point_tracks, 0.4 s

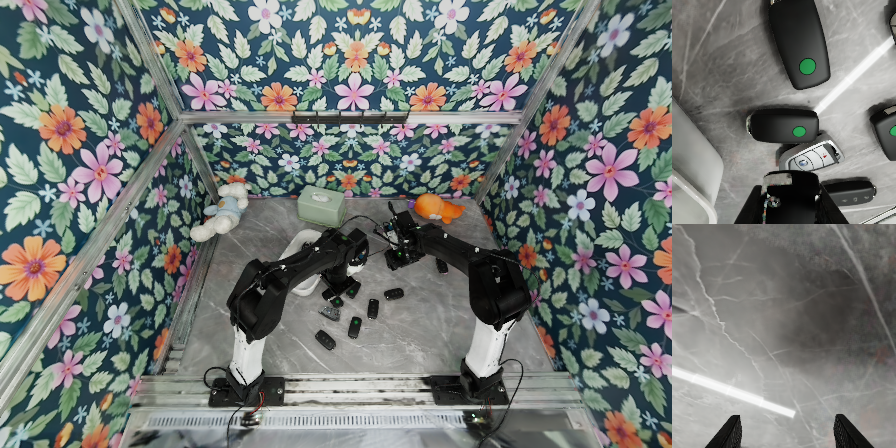R 211 135 969, -10 43 90, 92 -30 25, 54. L -1 207 869, -4 64 76, 64 61 -48, 33. Camera 896, 0 -63 -78
0: (407.4, 251.0, 0.861)
1: (386.8, 266.0, 0.960)
2: (405.0, 258.9, 0.978)
10: (337.1, 269.9, 0.778)
11: (340.9, 295.6, 0.857)
12: (330.3, 283.6, 0.882)

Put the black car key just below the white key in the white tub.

0: (379.3, 253.1, 0.859)
1: (356.9, 262.1, 0.960)
2: (374.1, 252.8, 0.984)
10: (304.0, 245.2, 0.810)
11: (311.7, 267.9, 0.899)
12: (302.7, 263.2, 0.909)
